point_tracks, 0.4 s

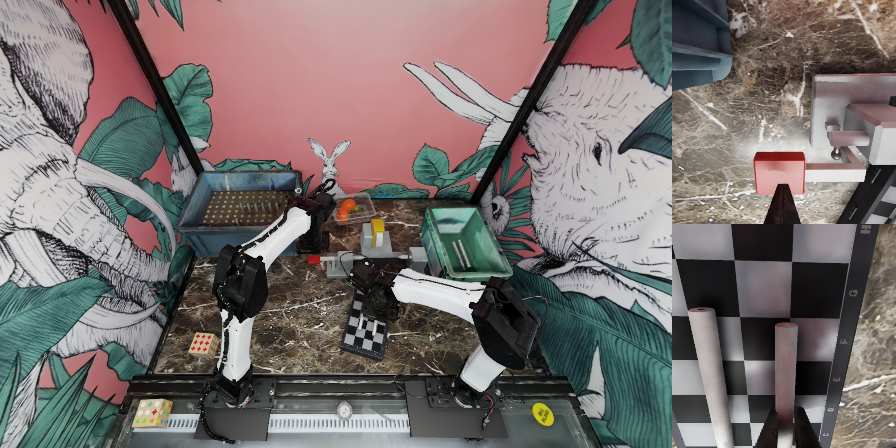R 127 281 834, 3 59 81, 96 20 -18, 11. L -71 94 894, -1 53 85, 100 -1 1, 0. Camera 879, 0 -64 -77
0: (381.7, 301.7, 0.737)
1: (372.4, 314.5, 0.837)
2: (382.4, 317.2, 0.831)
10: (312.0, 234.6, 0.792)
11: (317.5, 252.8, 0.894)
12: (311.4, 252.8, 0.894)

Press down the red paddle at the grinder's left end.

0: (381.0, 302.2, 0.742)
1: (370.4, 311.9, 0.847)
2: (384.4, 315.7, 0.839)
